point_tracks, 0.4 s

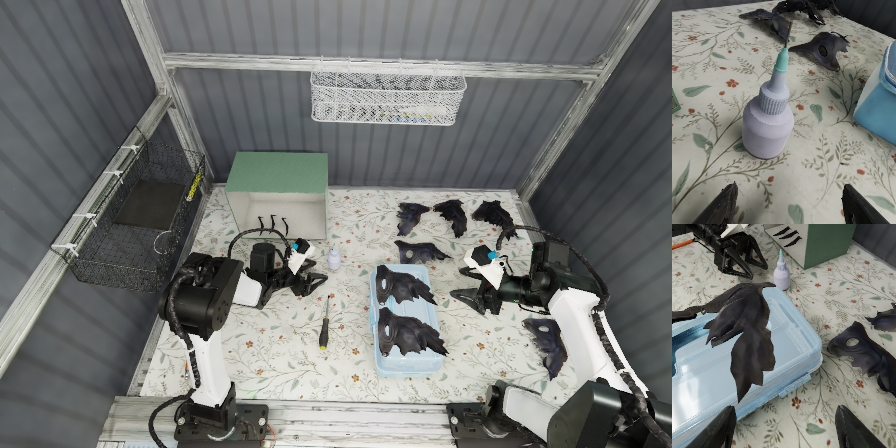R 292 138 768, -72 1 69, 51 -66 55, 63. L -54 137 952, 82 -8 57, 53 51 -68, 65. Camera 877, 1 -62 -78
0: (517.3, 289.6, 0.685)
1: (455.1, 296.8, 0.745)
2: (465.9, 269.9, 0.790)
10: (279.5, 278.3, 0.884)
11: (324.7, 280.1, 0.923)
12: (310.5, 262.5, 0.981)

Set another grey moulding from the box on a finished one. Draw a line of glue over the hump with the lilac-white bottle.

0: (504.2, 292.7, 0.697)
1: (443.8, 300.9, 0.751)
2: (452.8, 273.4, 0.797)
10: (279.0, 270.7, 0.924)
11: (323.5, 275.3, 0.945)
12: (314.6, 252.0, 0.994)
